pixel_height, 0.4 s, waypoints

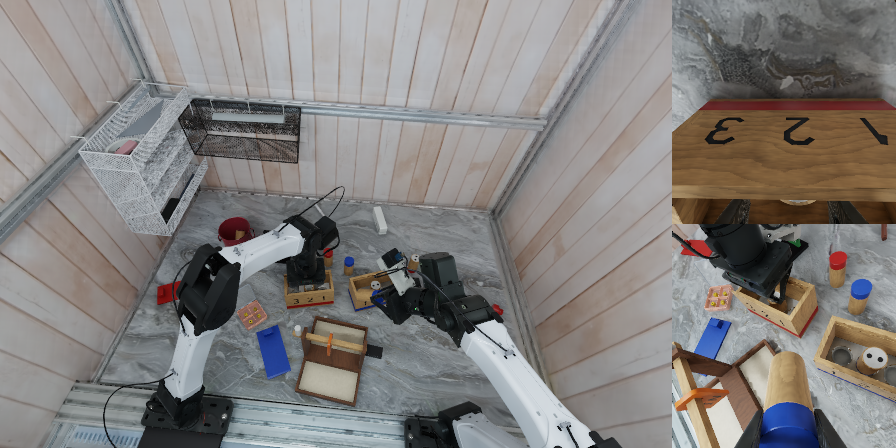R 112 677 345, -62 66 43, 73 27 63, 30. L -70 810 445, -2 100 -2, 99 2 13, 48. Camera 880, 1 77 64, 100 -2 0

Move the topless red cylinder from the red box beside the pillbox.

R379297204500500500489 L309287058503499497500
